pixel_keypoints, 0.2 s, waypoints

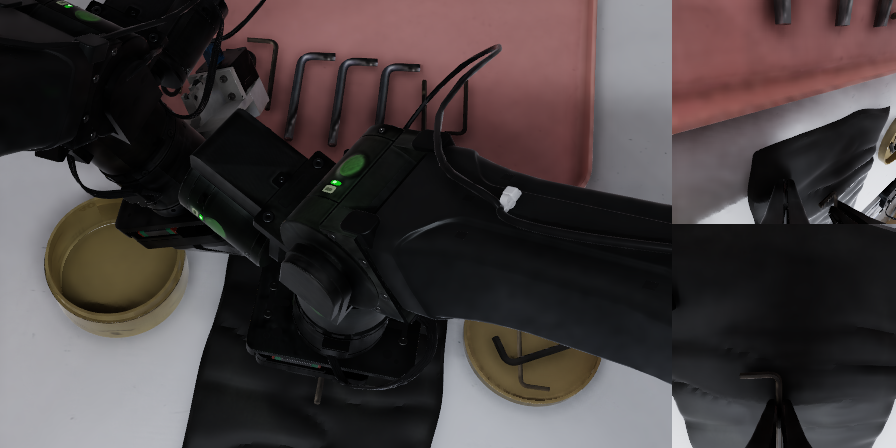R -6 87 710, -9 37 92, 98 20 1, 3. L -60 12 753, 49 47 74, 86 -8 -51, 0. Camera 701, 3 -44 -90

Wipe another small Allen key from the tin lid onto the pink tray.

R504730474475798475501806475 L318402502425529504403531503
